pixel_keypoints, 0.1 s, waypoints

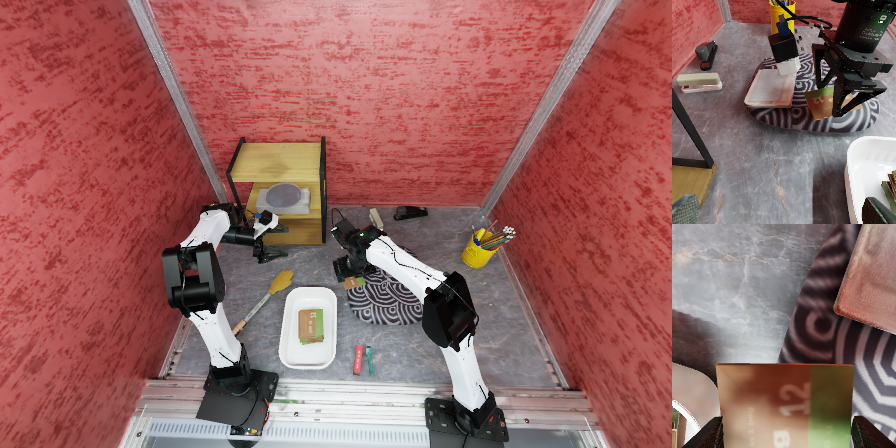R 51 164 881, -9 50 86, 95 -20 22, 67. L -162 56 847, 93 16 33, 9 76 -64, 87. Camera 883, -1 -65 -76

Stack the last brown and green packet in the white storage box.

R518557478500581483523571482 L409518500448550496449505503
